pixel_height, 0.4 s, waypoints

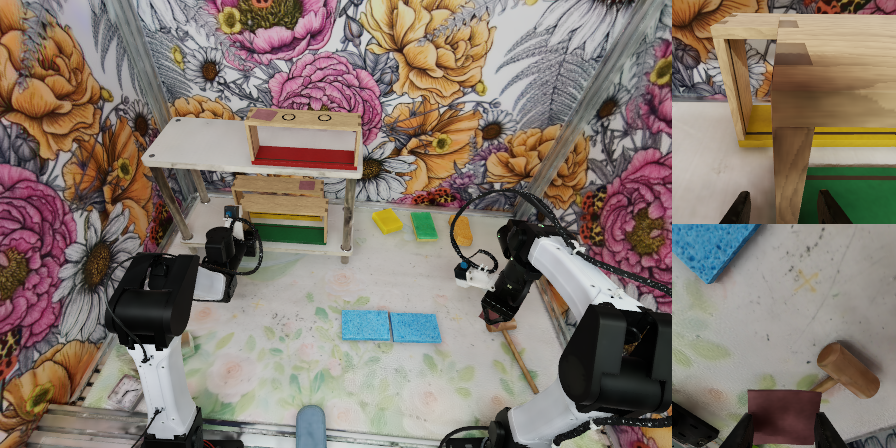R 387 675 375, 0 100 -7, 66 5 75, 38. L -233 682 636, 6 22 97, 100 0 -6, 41. Camera 790, 3 72 69, 100 -4 0

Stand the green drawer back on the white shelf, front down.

R501301168504568497489 L246226108500500500499
